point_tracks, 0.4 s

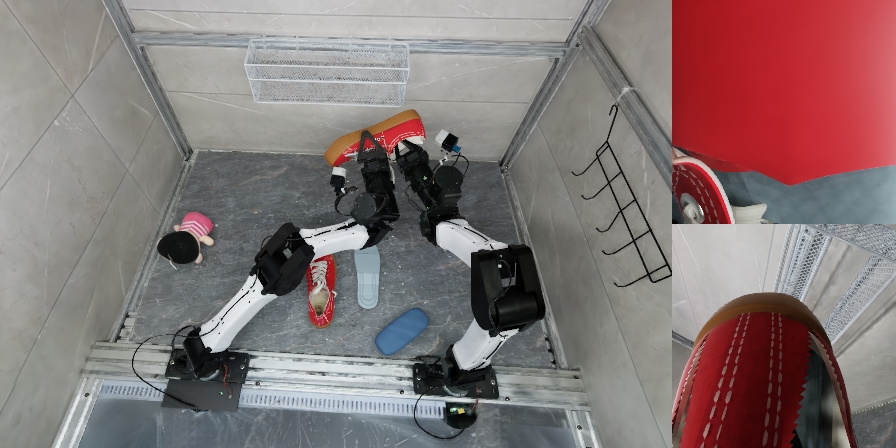R 152 -204 859, -45 -85 28, 25 18 95, 0. L 81 -200 871, -22 -96 19, -21 -14 -97, 86. Camera 938, 0 -56 -83
0: (423.7, 180.4, 0.826)
1: (397.8, 138.9, 0.849)
2: (398.4, 142.2, 0.868)
10: (380.6, 188.6, 0.848)
11: (366.0, 135.0, 0.819)
12: (371.1, 150.6, 0.922)

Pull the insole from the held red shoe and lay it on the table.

0: (423.1, 180.9, 0.832)
1: (396.6, 137.4, 0.828)
2: (396.5, 139.1, 0.848)
10: (379.2, 188.0, 0.854)
11: (365.8, 138.0, 0.845)
12: (368.7, 147.7, 0.908)
